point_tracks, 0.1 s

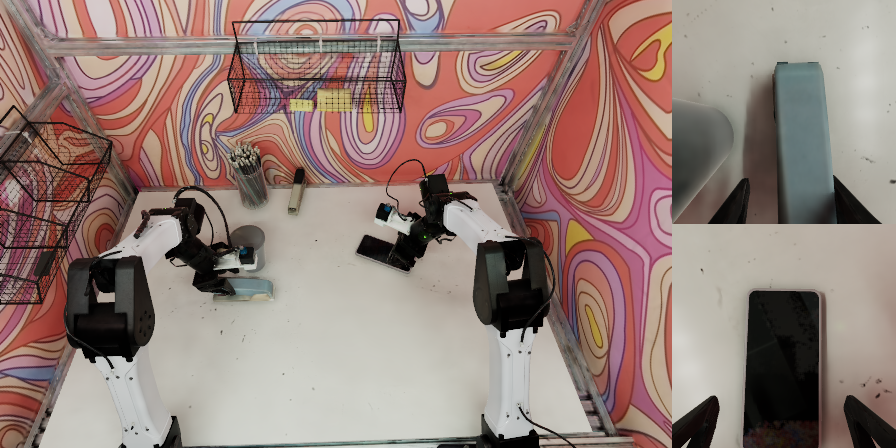R 159 59 1000, -46 39 80, 41 -70 58, 92. L -251 137 935, 43 56 71, 0 79 -62, 55. Camera 864, -1 -63 -78
0: (427.4, 228.8, 0.904)
1: (390.4, 263.2, 0.967)
2: (404.0, 231.2, 1.032)
10: (198.1, 255.8, 0.850)
11: (229.4, 294.6, 0.912)
12: (234.4, 267.2, 0.959)

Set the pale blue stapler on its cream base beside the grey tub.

0: (427.4, 228.7, 0.904)
1: (390.4, 263.3, 0.967)
2: (404.1, 231.1, 1.032)
10: (194.7, 255.3, 0.839)
11: (226.2, 295.8, 0.898)
12: (231.7, 268.4, 0.946)
